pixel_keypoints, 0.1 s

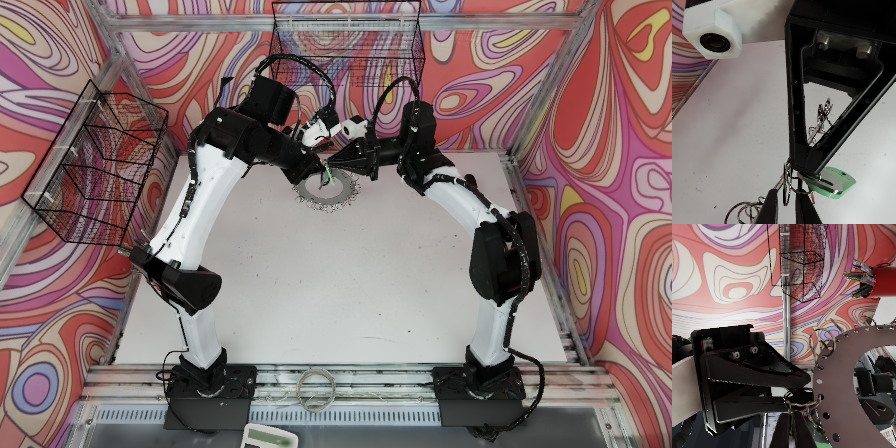R -4 -131 782, -98 19 -10, 3 58 82, 2. L -42 -122 779, 52 10 85, 53 74 -41, 10. Camera 937, -2 -56 -83

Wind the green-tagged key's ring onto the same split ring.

R553392500498403503498410497 L442390501482419502476408499
